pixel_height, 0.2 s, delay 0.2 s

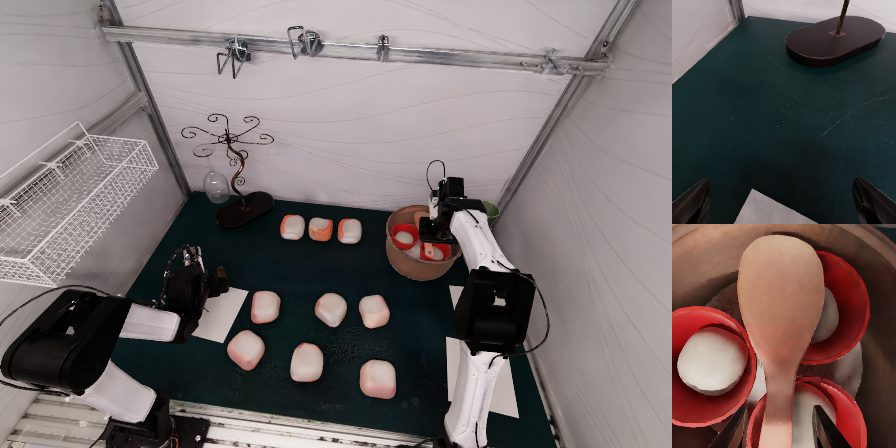R 302 665 594, 3 88 47, 100 -1 -6, 42. L -353 741 503, -19 43 88, 98 1 21, 94. Camera 804, 3 72 69, 100 -4 0

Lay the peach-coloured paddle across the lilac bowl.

R428239127500501501499
